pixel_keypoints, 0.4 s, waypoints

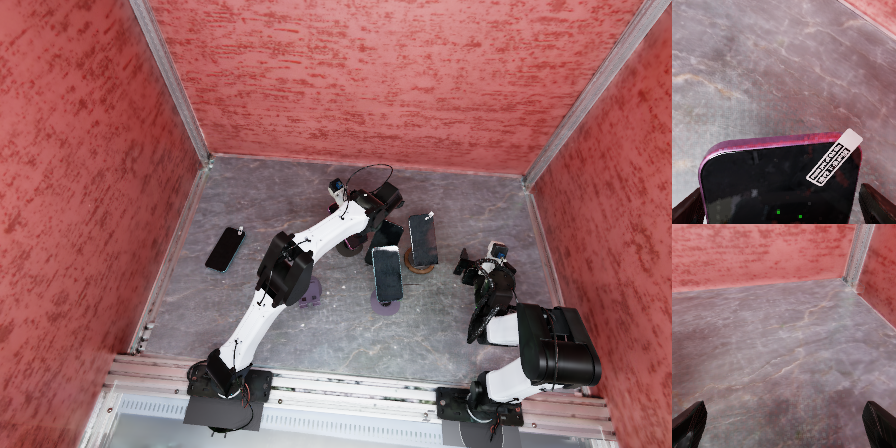R 408 91 984, 23 -64 73, 97 22 -12, 95. L 20 -23 1035, -35 -8 93, 81 -52 26, 94. Camera 961, 1 -54 -84

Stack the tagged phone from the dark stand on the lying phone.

R648598500 L524491497517477493496497503
